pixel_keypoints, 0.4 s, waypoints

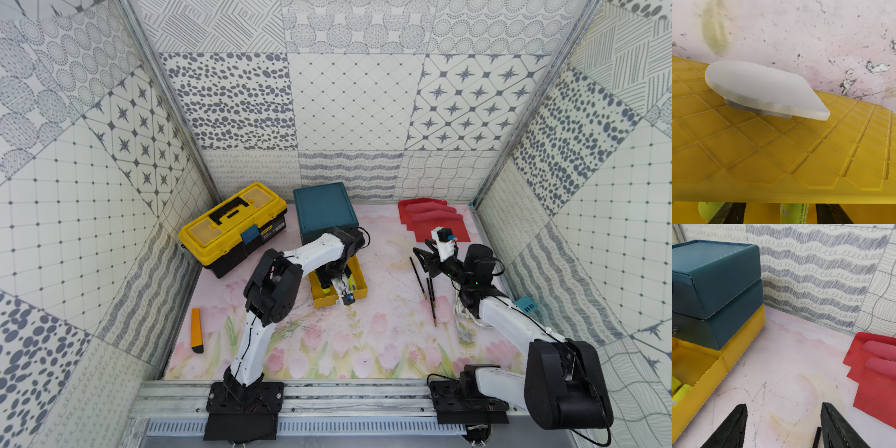R 269 72 850, -53 -45 72, 84 -42 35, 46. L -21 201 936, -17 60 78, -86 29 -41, 43. Camera 901, 0 -63 -77

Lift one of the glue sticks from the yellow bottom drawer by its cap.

R619567500579541502593529498 L497569517483600510497592508
